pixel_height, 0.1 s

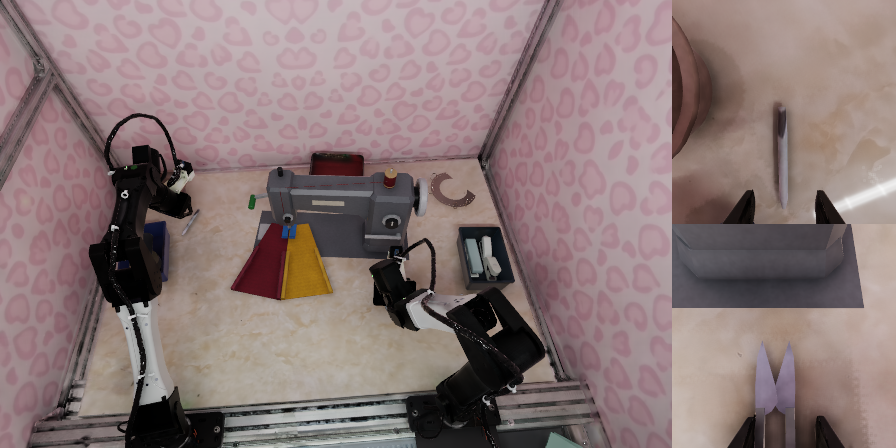R 144 984 465, 3 77 64, 100 0 -4, 35. L -429 922 663, 12 94 32, 94 0 -34, 36. Camera 998, 0 83 56, 100 0 0

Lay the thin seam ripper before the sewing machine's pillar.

R391284014500500500501 L185211065501500499500
